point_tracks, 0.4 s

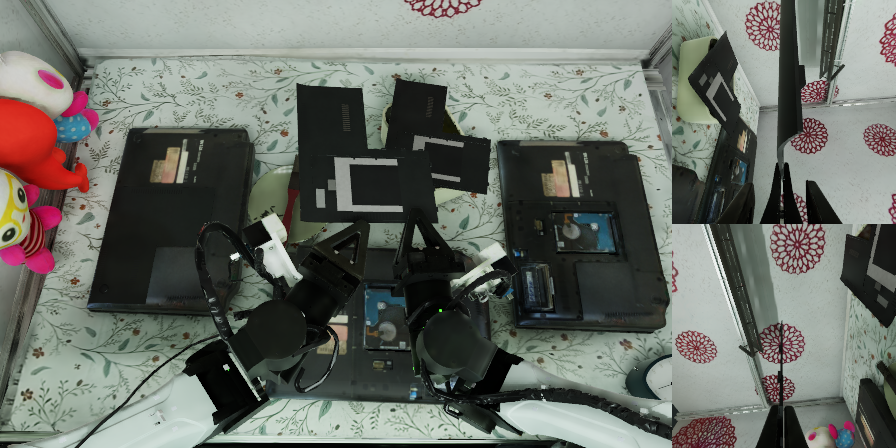R 103 -5 650, -8 -92 38, -15 39 91, 2. L 26 17 628, 53 -74 41, 16 -39 -91, 33. Camera 821, 0 -39 -92
0: (430.7, 312.6, 0.605)
1: (419.0, 216.7, 0.640)
2: (414.0, 223.4, 0.660)
10: (302.6, 316.5, 0.579)
11: (361.2, 229.6, 0.604)
12: (353.0, 245.1, 0.652)

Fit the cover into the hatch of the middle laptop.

0: (430.7, 312.6, 0.605)
1: (418.8, 217.0, 0.641)
2: (414.2, 223.2, 0.659)
10: (309.1, 302.9, 0.585)
11: (367.8, 218.6, 0.611)
12: (359.8, 233.6, 0.656)
